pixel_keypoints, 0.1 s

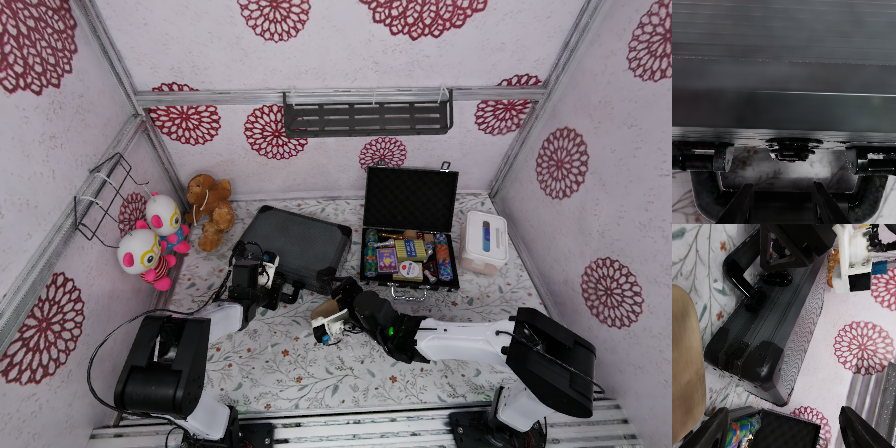R 0 172 808, -56 -30 77, -32 -78 -54, 76. L -182 183 924, 22 -3 98, 95 22 -21, 42. Camera 868, 0 -65 -76

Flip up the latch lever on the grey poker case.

R530637500506619502494579497 L422606516452595513430584514
